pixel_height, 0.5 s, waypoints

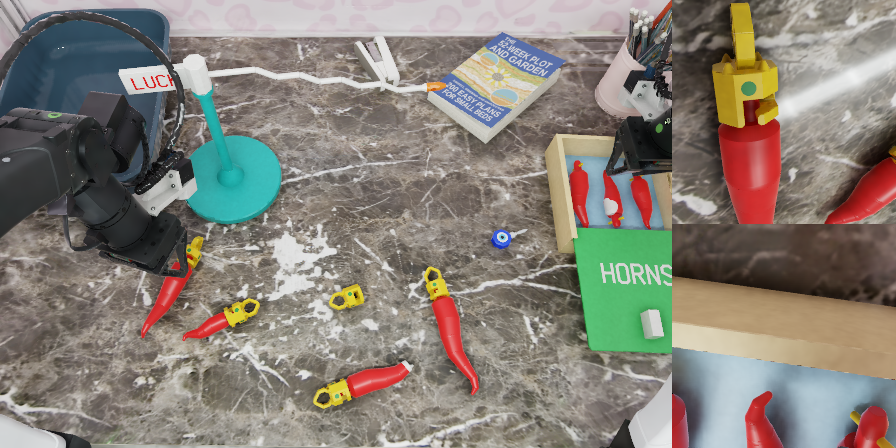R 433 666 436, -12 99 10, 99 11 6, 34. L -222 639 270, 21 97 -9, 90 -23 -36, 48. Camera 716, 0 89 46, 100 0 0

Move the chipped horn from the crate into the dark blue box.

R611181021496499503501 L165264076500500500501
